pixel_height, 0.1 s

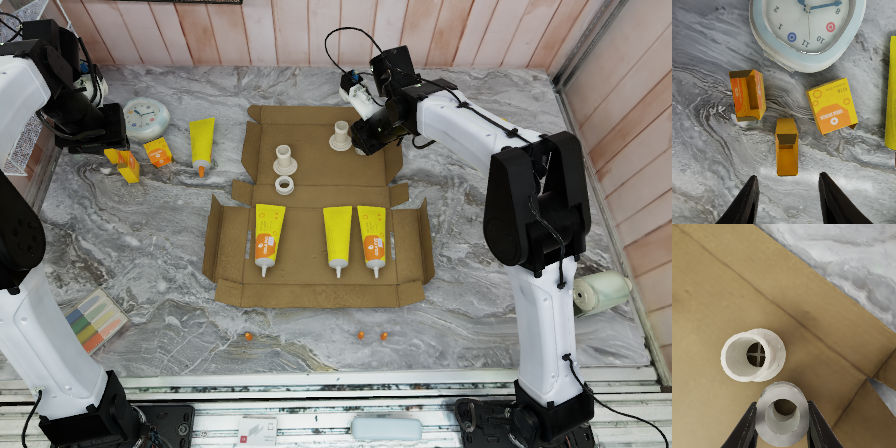R 74 658 534, -32 86 40, 78 -1 63, 34. L -387 607 460, -4 97 24, 98 0 19, 43. Camera 702, 3 89 45, 100 -3 0

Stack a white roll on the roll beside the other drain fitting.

R366142033497501498496 L113147096500500500501
